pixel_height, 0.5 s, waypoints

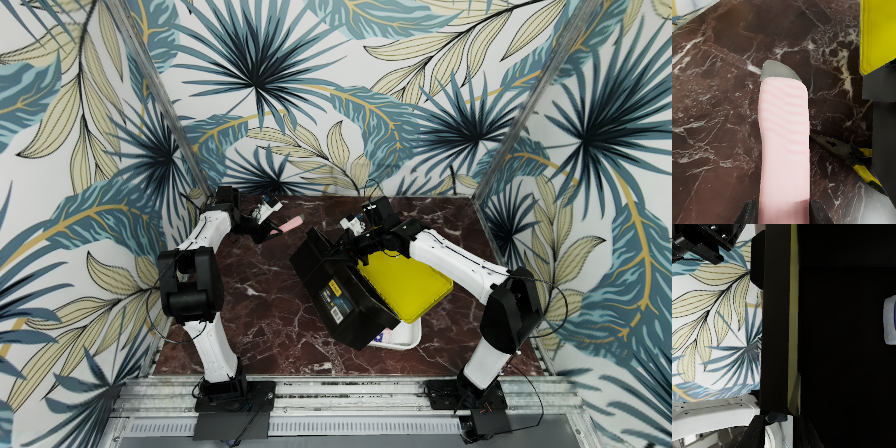R -2 653 408, -84 54 -4, 54 84 -2, 17. L -183 732 560, 66 66 36, 57 -13 -81, 27. Camera 880, 1 78 63, 100 -2 0

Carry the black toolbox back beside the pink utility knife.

R332254243503496496483 L277230147500500501487
